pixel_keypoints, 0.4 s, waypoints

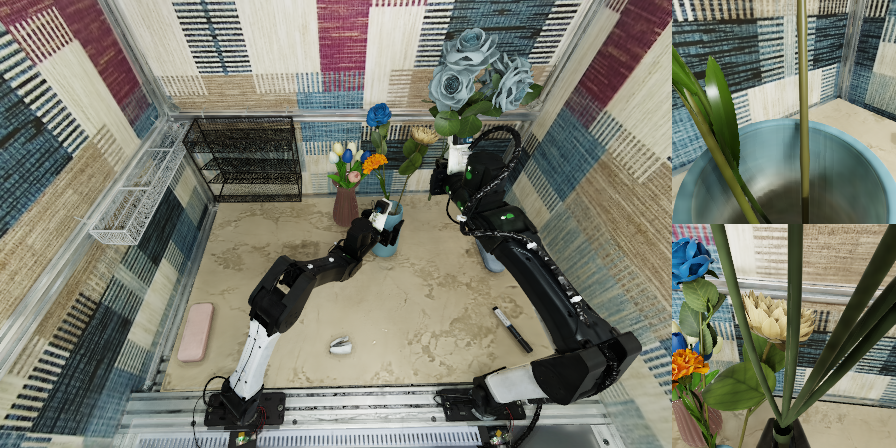R 258 -151 698, -9 -64 76, 99 -10 3, 8. L 172 -23 905, 63 -55 55, 77 48 -41, 78. Camera 870, -2 -62 -78

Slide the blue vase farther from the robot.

R625449501599410502607408501 L538501486567477497552465479
